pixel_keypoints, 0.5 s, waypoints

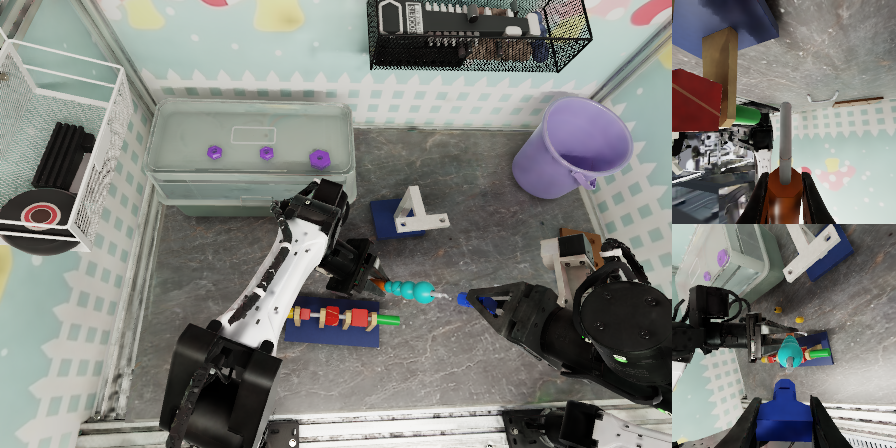R 197 105 437, -49 -14 86, 71 50 49, 33. L 83 115 616, 72 51 46, 40 -86 32, 18. Camera 750, 7 -40 -91

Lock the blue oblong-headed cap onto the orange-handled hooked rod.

R729677545633610558640619519 L497547500546584495542599505
